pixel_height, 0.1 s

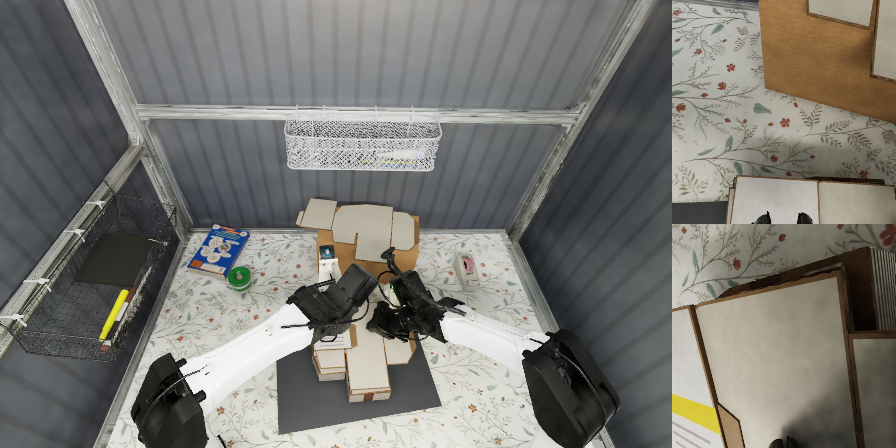R 90 810 411, -56 78 27, 78 61 -14, 0. L -12 678 435, -6 66 75, 99 -4 12, 11. Camera 902, 0 72 69, 100 0 0

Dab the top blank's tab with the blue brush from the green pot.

R371328086497501498500 L322281235503506498489
